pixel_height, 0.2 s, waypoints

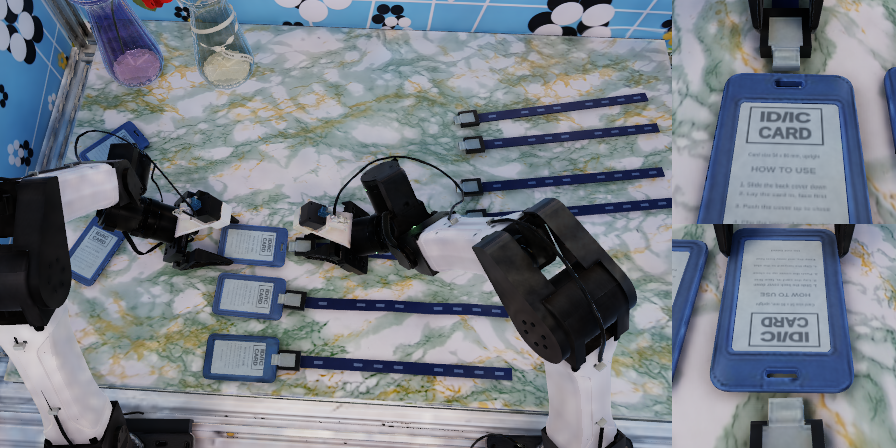R -48 839 318, -83 56 6, 7 0 100, 29. L -186 835 326, 82 57 -6, -6 -1 -100, 68. Camera 852, -1 92 39, 100 1 0

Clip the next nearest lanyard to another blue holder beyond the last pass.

R306247011499499500486 L228241013500499498485
